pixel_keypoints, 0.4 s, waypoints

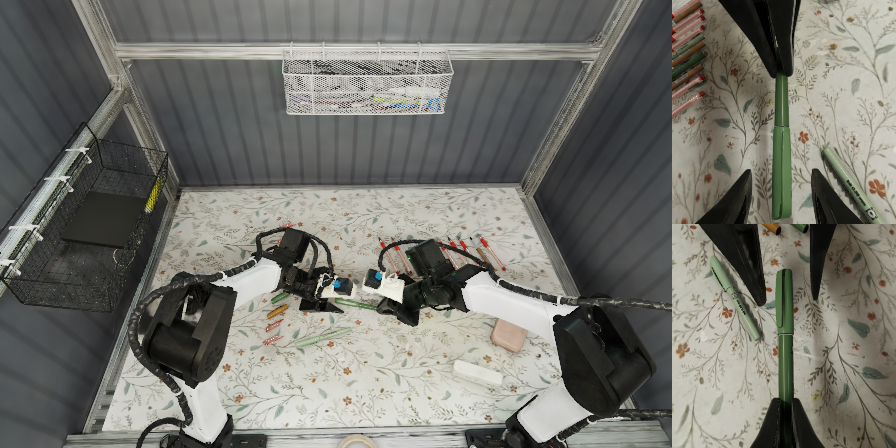R 109 197 876, -61 39 69, 23 -74 63, 10. L 11 184 897, 75 43 49, -22 88 -43, 46. Camera 877, -1 -64 -77

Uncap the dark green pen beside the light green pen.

R585605501545631504547620497 L465588500503621510505608489
